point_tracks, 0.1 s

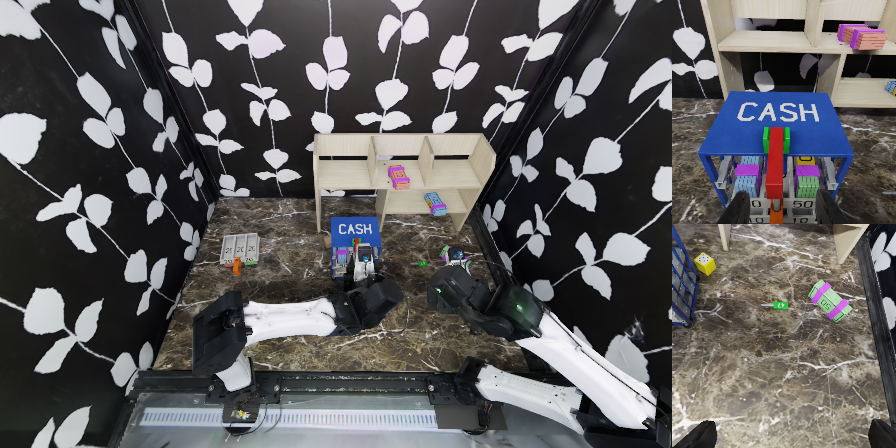R 291 163 696, 13 -5 99, 99 -9 -14, 93. L 69 100 760, -1 -62 78, 100 -1 -1, 41. Camera 883, 1 -64 -77
0: (466.8, 304.2, 0.577)
1: (427.6, 289.4, 0.703)
2: (474.2, 286.7, 0.688)
10: (364.8, 295.7, 0.666)
11: (371.9, 259.9, 0.760)
12: (350.1, 260.2, 0.760)

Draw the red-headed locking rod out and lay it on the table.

0: (466.7, 304.2, 0.577)
1: (427.6, 289.4, 0.703)
2: (474.1, 286.7, 0.688)
10: (363.5, 291.2, 0.681)
11: (371.5, 257.3, 0.775)
12: (350.4, 257.1, 0.776)
